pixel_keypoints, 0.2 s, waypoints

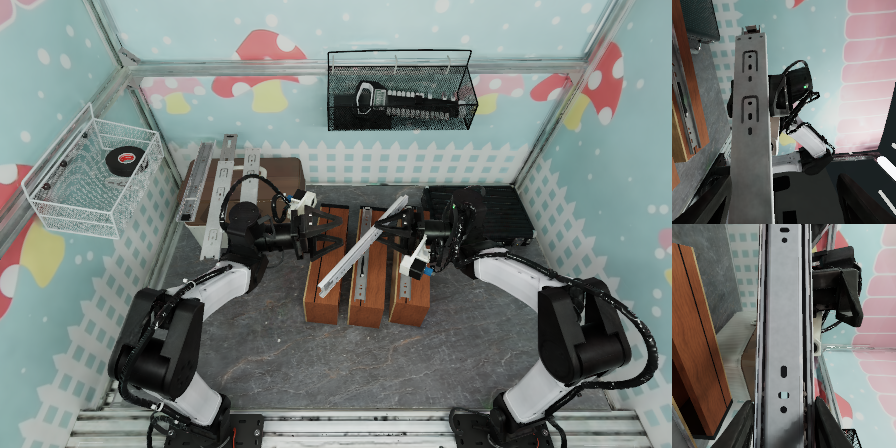R 100 15 785, -99 -2 11, -6 -66 -75, 41. L 0 18 741, 100 -8 0, -4 -57 -82, 72. Camera 873, 1 -63 -78

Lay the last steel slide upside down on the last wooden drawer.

R603502475546504449547496486 L444521506500496504501535509
